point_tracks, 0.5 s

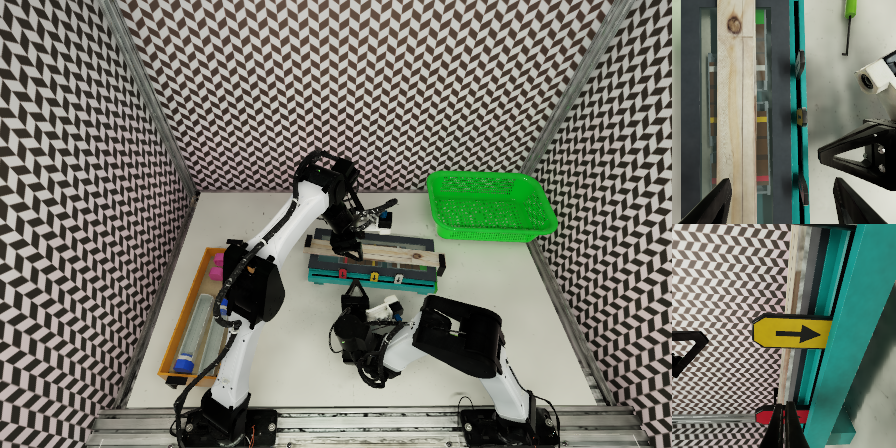R 53 158 884, 6 -72 70, 7 70 71, 0. L 59 56 851, 46 62 64, -13 76 -64, 65. Camera 883, 1 -63 -77
0: (355.3, 327.5, 0.801)
1: (356.2, 282.6, 0.877)
2: (356.4, 287.0, 0.891)
10: (337.8, 216.1, 0.774)
11: (358.0, 260.4, 0.824)
12: (360.8, 233.1, 0.878)

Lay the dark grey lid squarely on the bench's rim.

0: (356.4, 332.7, 0.766)
1: (358.5, 284.9, 0.840)
2: (358.0, 289.2, 0.855)
10: (336.7, 214.4, 0.764)
11: (357.9, 259.0, 0.814)
12: (360.9, 231.2, 0.868)
